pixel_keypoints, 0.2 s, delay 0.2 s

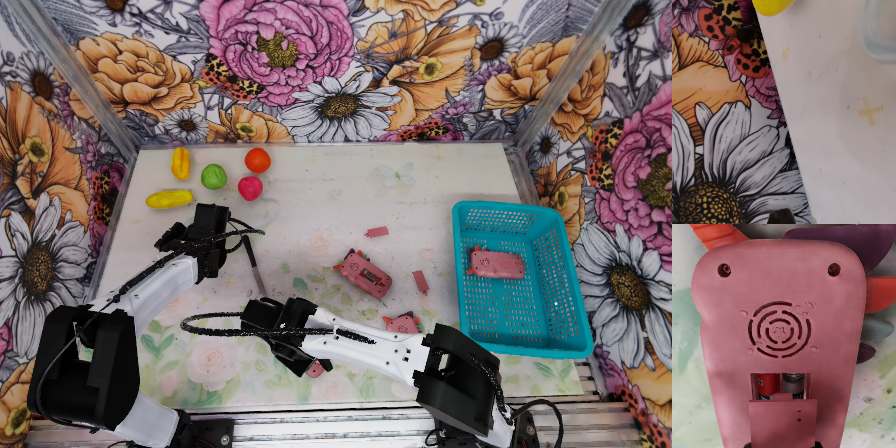R -60 271 758, 1 48 88, 60 -70 38, 23. L -382 42 807, -77 -11 62, 42 64 64, 0. Camera 843, 1 -48 -88

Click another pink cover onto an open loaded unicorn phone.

R466675509468697513474685502 L360540500335532500329524500
